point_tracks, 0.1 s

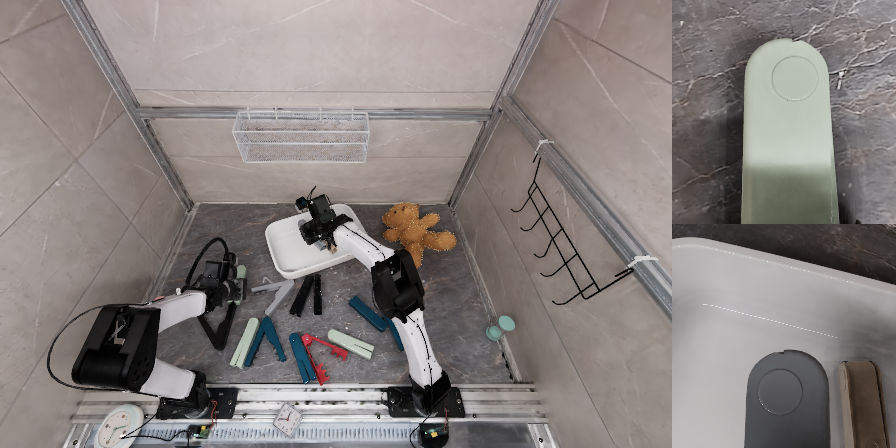R -99 23 981, -43 6 90, 78 -48 41, 30. L -343 215 948, -1 10 99, 100 2 1, 57. Camera 884, 1 -65 -76
0: (321.1, 229.0, 0.874)
1: (302.3, 234.1, 0.971)
2: (313.8, 227.2, 0.992)
10: (222.0, 291.4, 0.828)
11: (247.1, 286.7, 0.948)
12: (224.7, 286.4, 0.947)

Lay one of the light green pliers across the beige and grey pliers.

0: (319.3, 231.5, 0.905)
1: (303.4, 237.6, 1.005)
2: (311.2, 232.6, 1.020)
10: (222.1, 291.4, 0.828)
11: (247.1, 286.7, 0.948)
12: (224.8, 286.4, 0.947)
